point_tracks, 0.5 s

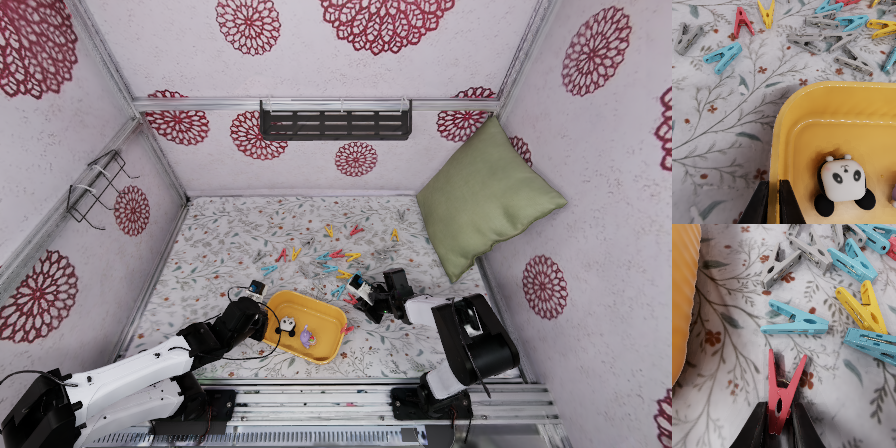R 73 253 923, -63 22 75, 47 -66 59, 17. L -213 259 845, 23 -4 97, 94 25 -22, 7. Camera 883, 0 -64 -77
0: (388.0, 303.2, 0.833)
1: (356.5, 308.5, 0.912)
2: (361.6, 298.9, 0.934)
10: (239.8, 329.2, 0.729)
11: (266.8, 314.7, 0.843)
12: (258.6, 311.8, 0.848)

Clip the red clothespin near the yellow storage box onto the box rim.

0: (387.8, 297.4, 0.815)
1: (356.2, 306.2, 0.893)
2: (363.8, 292.5, 0.924)
10: (239.7, 329.2, 0.729)
11: (266.1, 314.5, 0.843)
12: (259.3, 312.0, 0.848)
